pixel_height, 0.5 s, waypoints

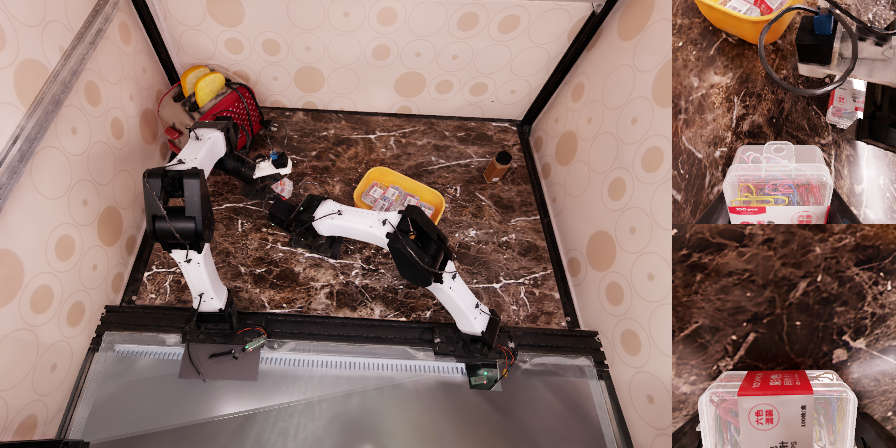R -28 902 421, 9 97 22, 95 -2 -30, 85. L -132 793 531, 70 71 -4, -5 0 -100, 48. Camera 917, 2 88 48, 100 -2 0

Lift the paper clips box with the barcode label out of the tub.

R321236066501501501498 L279190124500500500486
